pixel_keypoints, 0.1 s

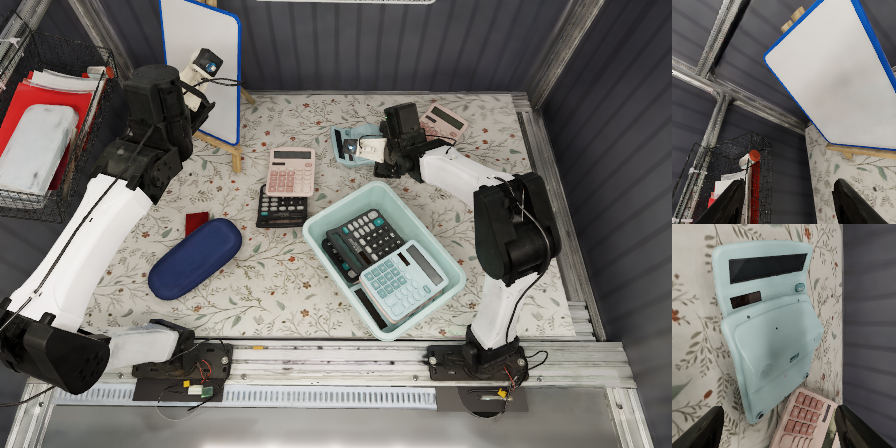R 115 -182 962, -18 -26 95, 11 -96 -24, 73. L -290 -239 694, -30 -68 67, 63 38 67, 58. Camera 870, 0 -46 -89

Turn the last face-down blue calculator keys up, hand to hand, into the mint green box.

R564397507545422507551361507 L337349500356317502314273497
